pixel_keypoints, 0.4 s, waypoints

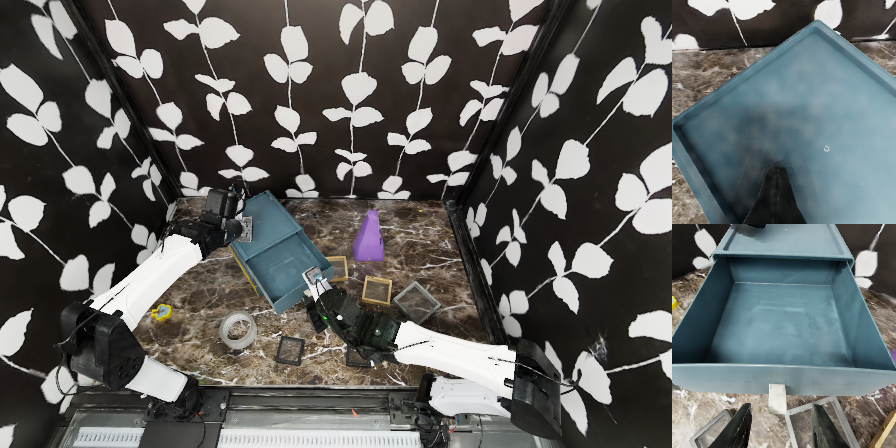R -56 179 750, -52 -22 82, 80 -46 39, 43. L -268 5 860, 2 -9 100, 100 5 -2, 0. Camera 904, 2 -64 -77

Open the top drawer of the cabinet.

R505645499468624499492600502 L392511504411506504404505504
